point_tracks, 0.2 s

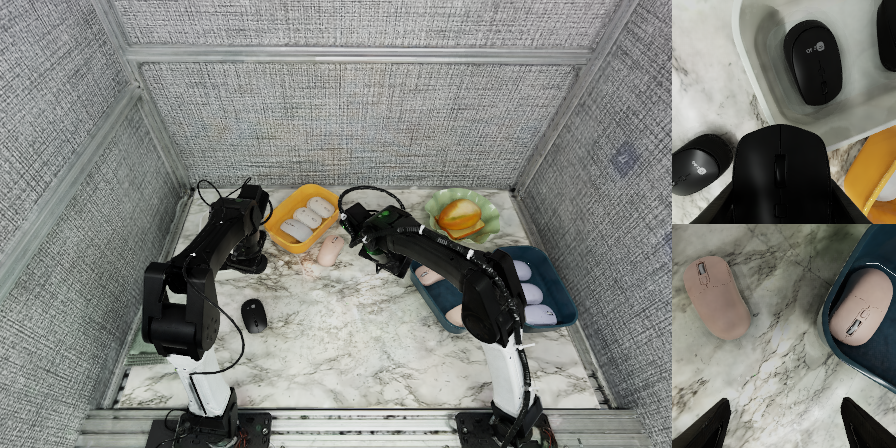R 141 95 921, 28 30 91, 82 42 -38, 79. L -230 96 909, -19 48 86, 18 -84 51, 59. Camera 881, 1 -63 -77
0: (382.2, 249.6, 0.811)
1: (373.0, 251.6, 0.940)
2: (406.1, 268.8, 0.902)
10: (246.5, 240.3, 0.807)
11: (252.6, 247.3, 0.930)
12: (243.1, 274.5, 0.889)

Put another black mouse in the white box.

0: (365.0, 248.5, 0.834)
1: (354.2, 248.0, 0.962)
2: (387.8, 262.2, 0.935)
10: (239.7, 230.2, 0.832)
11: (244.3, 240.2, 0.950)
12: (239.1, 260.5, 0.921)
